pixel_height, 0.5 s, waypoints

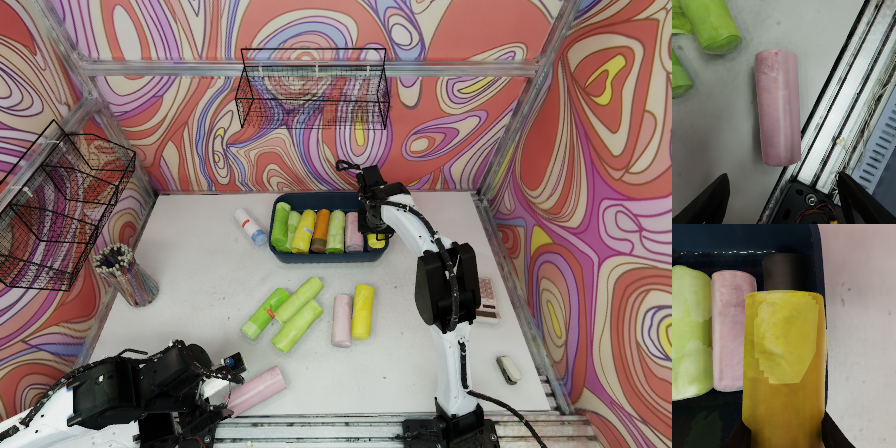R 108 766 613, 5 91 40, 100 -4 -4, 36. L -236 768 181, 40 90 19, 45 -1 -89, 75. Camera 885, 0 77 63, 100 0 0

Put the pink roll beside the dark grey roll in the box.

R372226124502496504464 L220396114500497500501
